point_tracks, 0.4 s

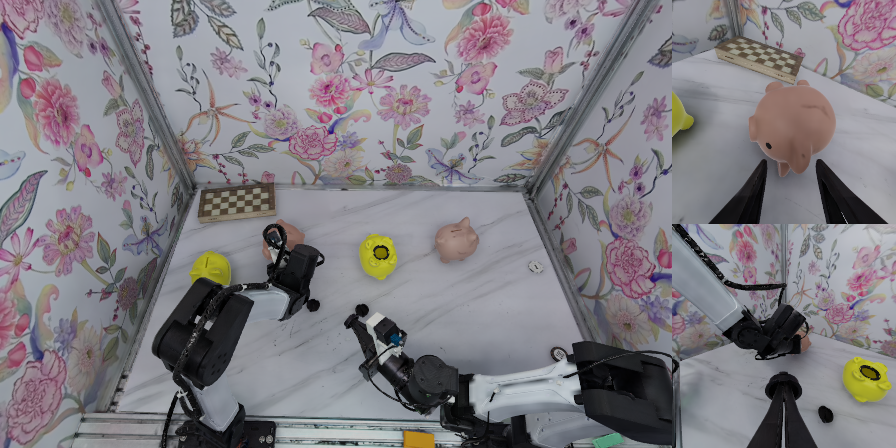R 38 200 723, -66 -56 49, 75 -52 41, 1. L -132 92 976, -25 -33 91, 89 -45 8, 51. Camera 884, -1 -64 -77
0: (400.5, 371.3, 0.664)
1: (351.2, 328.4, 0.719)
2: (358.9, 321.8, 0.728)
10: (293.0, 279.3, 0.867)
11: (298.5, 252.4, 0.979)
12: (274.6, 264.5, 0.973)

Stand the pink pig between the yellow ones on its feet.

0: (400.4, 371.3, 0.664)
1: (351.3, 328.2, 0.719)
2: (358.7, 321.8, 0.727)
10: (292.2, 276.0, 0.867)
11: (298.8, 248.7, 0.978)
12: (275.4, 260.6, 0.975)
